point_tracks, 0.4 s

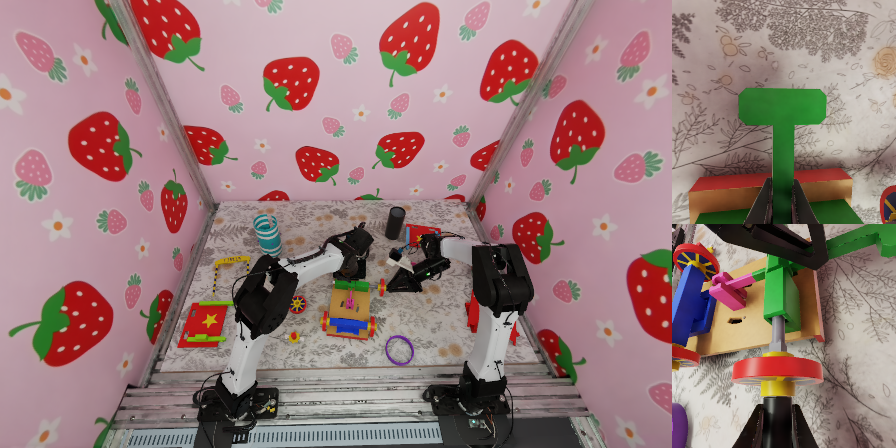R 185 209 906, -80 52 30, 10 -38 92, 19. L 56 173 934, 17 39 90, 98 -2 -17, 12. Camera 863, 1 -67 -74
0: (424.3, 270.3, 0.870)
1: (392.4, 290.7, 0.888)
2: (391.3, 283.7, 0.924)
10: (347.8, 265.5, 0.826)
11: (356.9, 274.5, 0.932)
12: (347.6, 274.4, 0.937)

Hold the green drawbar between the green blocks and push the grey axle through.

0: (420.1, 269.7, 0.873)
1: (387.9, 288.0, 0.899)
2: (387.4, 284.4, 0.917)
10: (347.5, 265.3, 0.826)
11: (354.9, 273.9, 0.933)
12: (349.1, 273.8, 0.937)
